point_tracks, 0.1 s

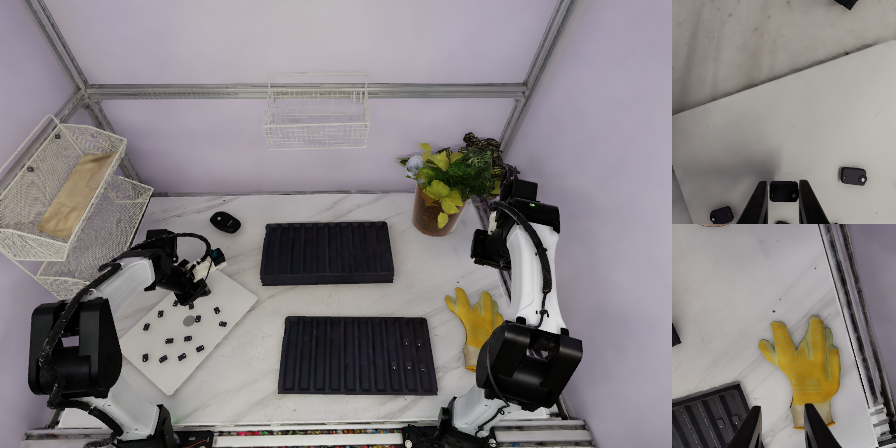R 344 84 828, 8 39 92, 96 22 -18, 27. L -347 172 954, 27 37 89, 59 67 -45, 16. Camera 905, 0 -63 -77
0: (504.3, 242.6, 0.717)
1: (475.6, 258.1, 0.832)
2: (496.9, 263.1, 0.823)
10: (174.1, 278.6, 0.847)
11: (207.3, 294.5, 0.945)
12: (201.4, 284.1, 0.962)

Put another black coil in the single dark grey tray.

0: (504.3, 242.5, 0.717)
1: (475.7, 258.1, 0.832)
2: (496.8, 263.0, 0.823)
10: (189.1, 279.4, 0.817)
11: (221.8, 291.6, 0.920)
12: (218.5, 285.0, 0.930)
